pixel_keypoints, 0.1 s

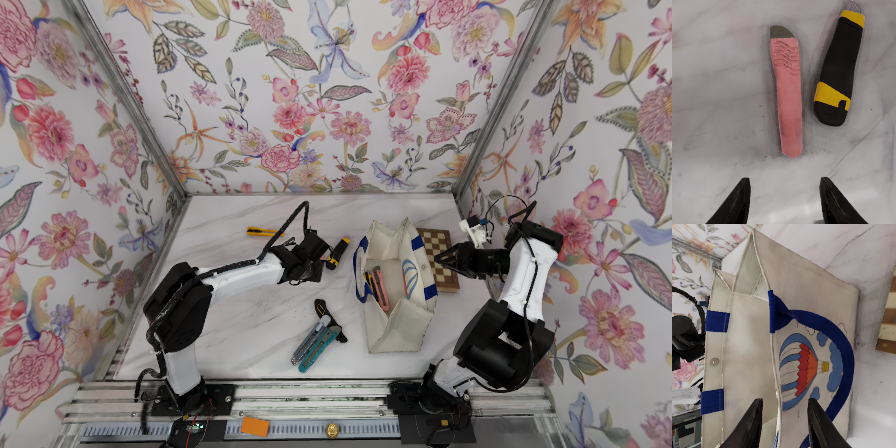R 274 94 748, -67 8 74, 70 39 60, 35. L -82 141 921, 10 15 98, 98 15 -12, 51. Camera 873, 0 -64 -77

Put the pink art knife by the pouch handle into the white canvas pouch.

R656557504601548502609557498 L467565502484566504465561501
